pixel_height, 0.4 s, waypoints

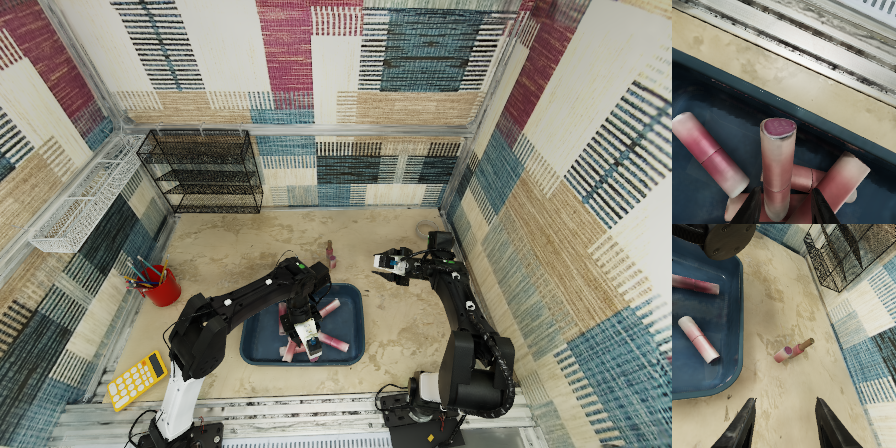R 132 705 470, -81 43 40, 14 -51 85, 44. L -72 830 296, 11 92 -37, -91 -6 -40, 36. Camera 911, 1 75 66, 100 -2 0

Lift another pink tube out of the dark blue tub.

R378264205500500500499 L309343047503500497501
